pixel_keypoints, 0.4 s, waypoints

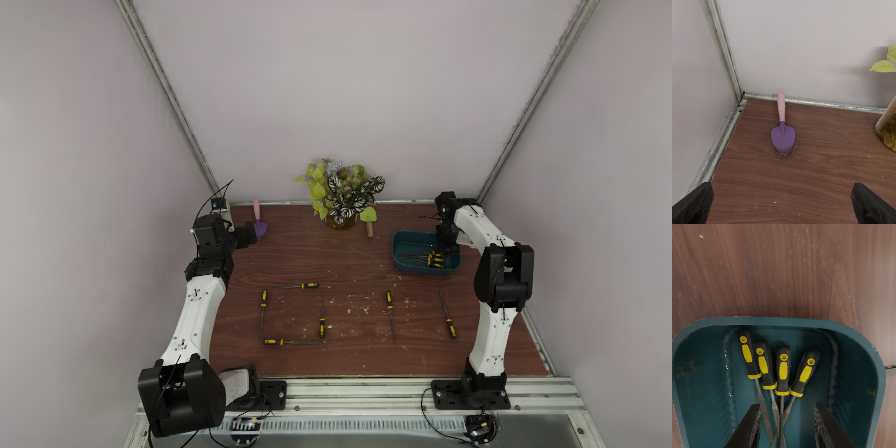R 388 95 967, 20 57 80, -13 82 -55, 38. L -307 6 818, -12 -39 91, 99 -13 8, 93. Camera 897, -2 -65 -76

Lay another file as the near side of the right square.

R593500566589525549592536561 L389530500418499500380507500
